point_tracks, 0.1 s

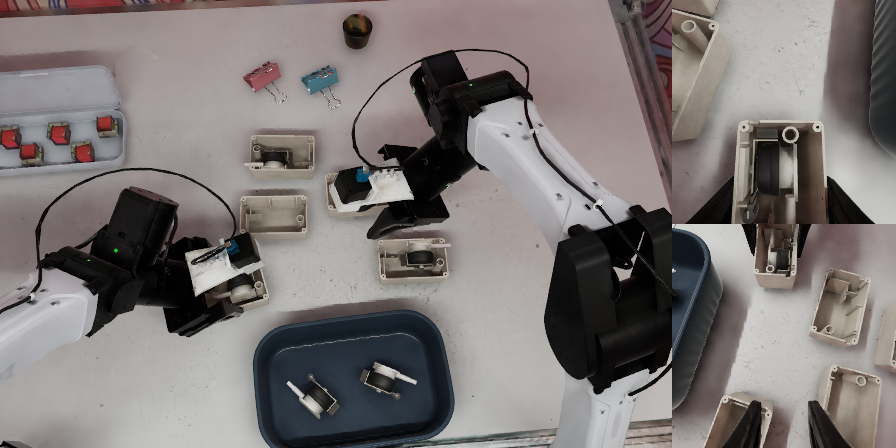R 45 -8 844, -59 49 64, -35 -87 35, 33. L -142 87 867, 55 16 82, 30 87 -38, 56. Camera 878, 2 -38 -93
0: (435.9, 166.2, 0.767)
1: (379.0, 235.6, 0.835)
2: (364.0, 199.8, 0.853)
10: (156.7, 282.0, 0.769)
11: (234.7, 317.1, 0.853)
12: (220.8, 264.5, 0.881)

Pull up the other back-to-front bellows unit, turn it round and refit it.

0: (435.9, 166.3, 0.767)
1: (379.0, 235.8, 0.835)
2: (363.8, 199.6, 0.853)
10: (153.4, 280.8, 0.770)
11: (232.6, 309.2, 0.856)
12: (218.0, 261.7, 0.881)
